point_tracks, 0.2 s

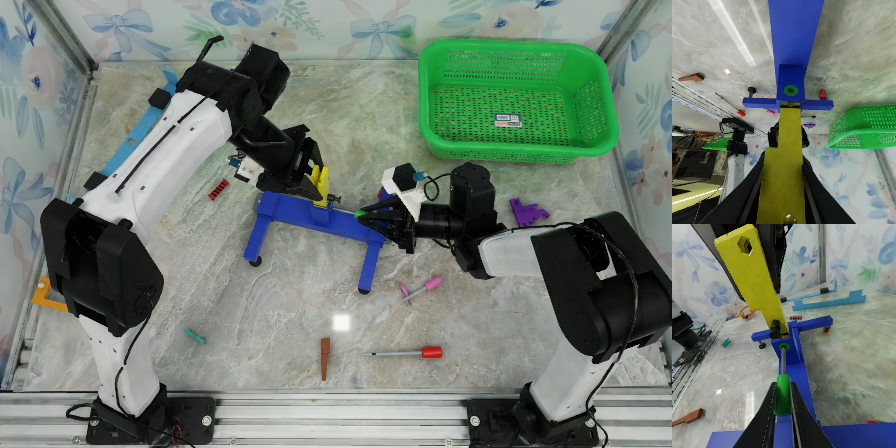R 54 -14 812, -95 -8 30, 25 -75 61, 14. L -29 -61 744, 60 45 66, 26 -89 37, 33. Camera 844, -1 -39 -92
0: (436.9, 221.5, 0.776)
1: (364.7, 223.6, 0.801)
2: (368.9, 209.0, 0.822)
10: (264.5, 143.4, 0.666)
11: (322.1, 171.8, 0.754)
12: (313.0, 200.2, 0.735)

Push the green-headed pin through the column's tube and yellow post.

0: (436.8, 221.3, 0.776)
1: (365.5, 220.2, 0.806)
2: (368.0, 211.7, 0.818)
10: (265.2, 143.6, 0.668)
11: (319.6, 180.7, 0.750)
12: (316.2, 191.5, 0.743)
